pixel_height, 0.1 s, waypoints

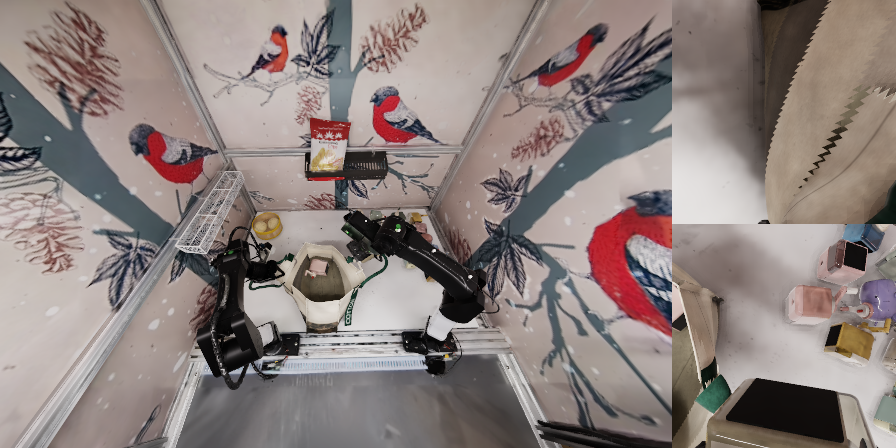R 89 568 382, -9 84 54, 83 -23 50, 65. L -227 710 337, 53 81 26, 84 -54 -3, 10. Camera 884, 0 76 65, 100 0 0

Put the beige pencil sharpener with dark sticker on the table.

R379238349504512509460 L281274175501501500495
